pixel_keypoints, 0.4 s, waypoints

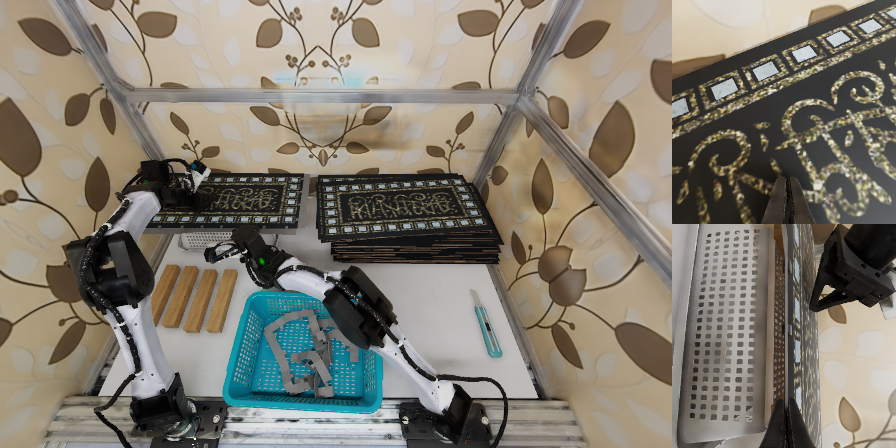R -287 23 828, -55 -42 72, 1 -86 -50, 1. L -412 -83 905, 36 -8 93, 87 38 -30, 0. Camera 798, -1 -64 -77

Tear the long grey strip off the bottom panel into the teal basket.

R414562451400535455399530460 L343466508377469507373465507
